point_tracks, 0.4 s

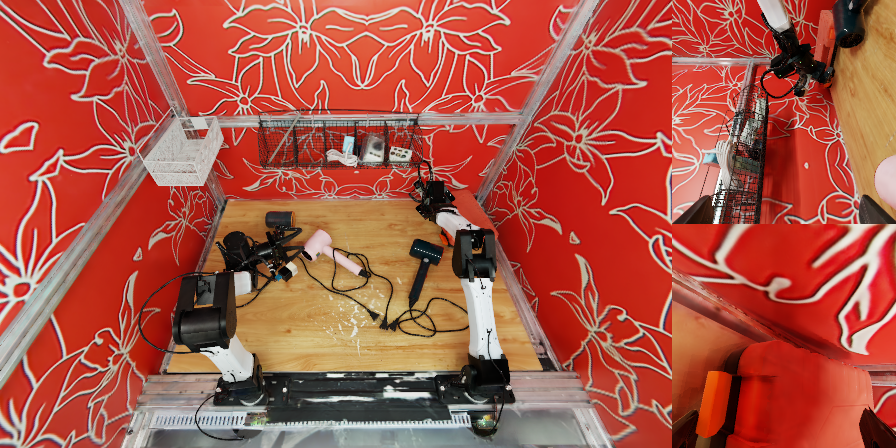R 422 -97 1147, 38 -23 90, 68 -58 -44, 94. L -114 49 836, 91 -32 27, 1 66 75, 85. Camera 877, -1 -65 -76
0: (434.0, 205.9, 1.040)
1: (424.6, 209.3, 1.172)
2: (447.4, 192.6, 1.122)
10: (260.6, 253.7, 0.803)
11: (300.7, 250.0, 0.876)
12: (297.0, 229.1, 0.797)

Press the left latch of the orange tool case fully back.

0: (433.1, 205.9, 1.041)
1: (423.0, 208.9, 1.174)
2: (445.9, 192.2, 1.124)
10: (260.6, 253.7, 0.803)
11: (300.7, 250.0, 0.875)
12: (297.0, 229.1, 0.797)
